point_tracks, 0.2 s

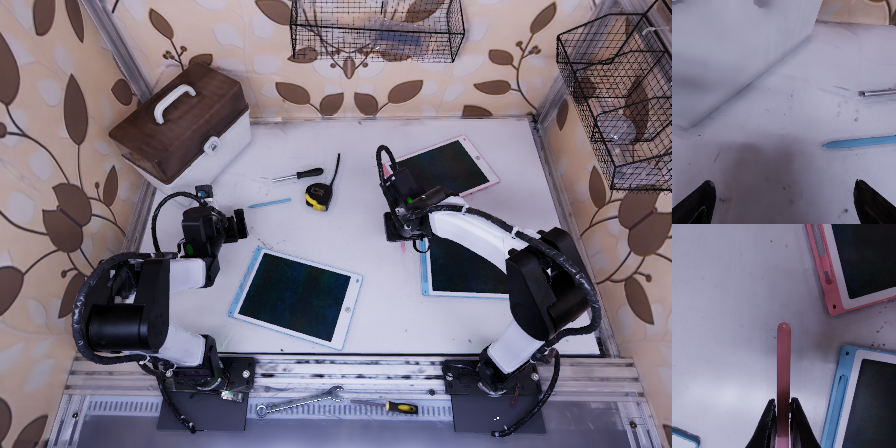R 156 13 955, -3 14 99, 99 -10 5, 8. L -286 -21 996, -4 -46 89, 99 -11 -2, 92. Camera 917, -2 -49 -87
0: (411.9, 222.4, 0.836)
1: (395.2, 230.2, 0.954)
2: (406.5, 229.0, 0.955)
10: (210.3, 239.6, 0.890)
11: (244.1, 213.3, 0.995)
12: (199.9, 218.2, 0.997)

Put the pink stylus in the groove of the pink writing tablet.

0: (410.4, 188.2, 0.874)
1: (392.2, 200.7, 0.990)
2: (399.8, 198.3, 0.994)
10: (210.3, 239.6, 0.890)
11: (244.0, 213.3, 0.995)
12: (199.9, 218.2, 0.997)
